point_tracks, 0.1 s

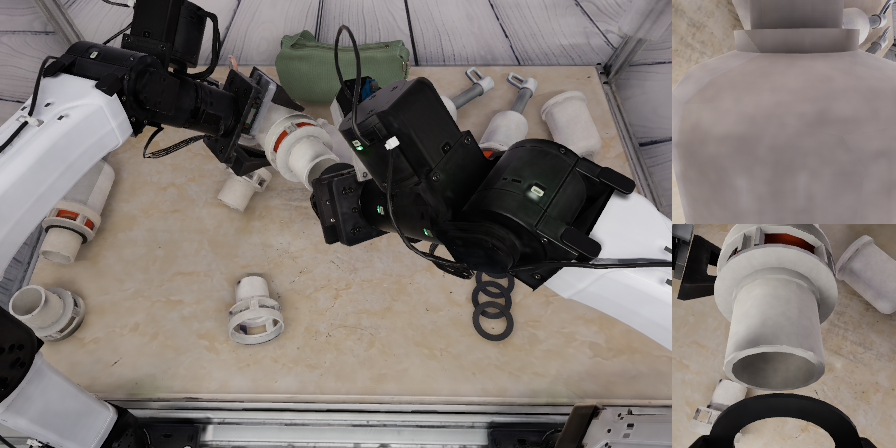R 11 -33 492, -43 -11 90, 88 -28 38, 63. L -75 -126 593, 69 8 72, 45 -82 -34, 72. Camera 695, -1 -47 -88
0: (405.2, 202.0, 0.385)
1: (312.6, 204.6, 0.477)
2: (376.0, 185.7, 0.508)
10: (202.3, 108.8, 0.507)
11: (295.7, 101.8, 0.577)
12: (268.4, 161.5, 0.609)

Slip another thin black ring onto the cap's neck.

0: (403.5, 192.7, 0.374)
1: (313.0, 188.4, 0.466)
2: (365.3, 173.7, 0.493)
10: (202.3, 108.6, 0.507)
11: (292.9, 107.8, 0.580)
12: (270.9, 155.9, 0.606)
